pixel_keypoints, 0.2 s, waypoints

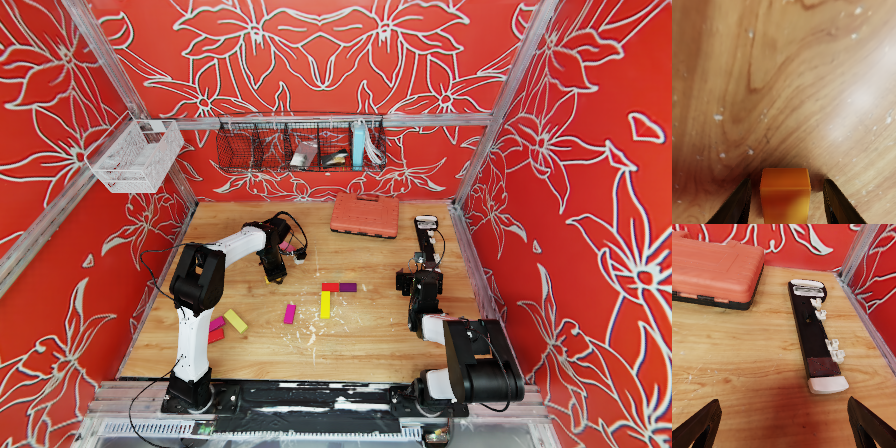R 267 157 921, 19 -40 90, 98 -1 -21, 93. L -210 184 1005, 1 65 76, 41 69 -59, 50. Camera 899, -2 -64 -77

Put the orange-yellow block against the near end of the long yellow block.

R584605500562571501601572499 L435548499446589496439562502
